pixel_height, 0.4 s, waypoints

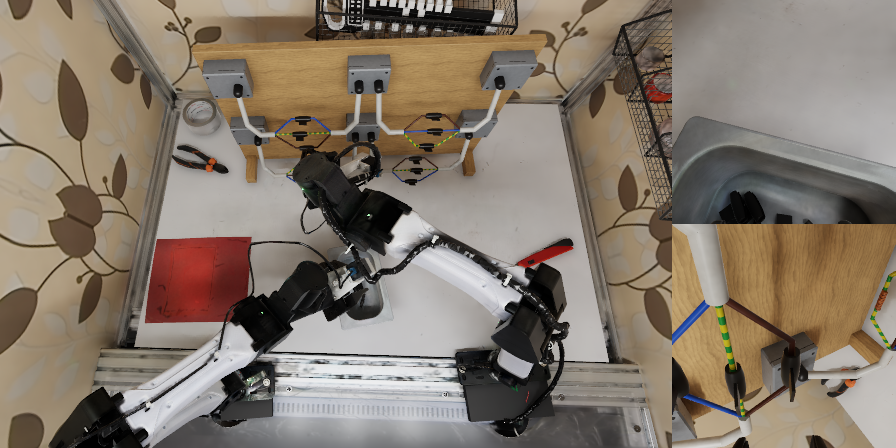R -59 629 342, -36 50 79, 3 85 -52, 27. L 35 749 126, 72 60 36, 44 0 -90, 48. Camera 886, -1 95 32, 100 1 0

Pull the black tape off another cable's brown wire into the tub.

R309160257500500500501 L327271168474463469498
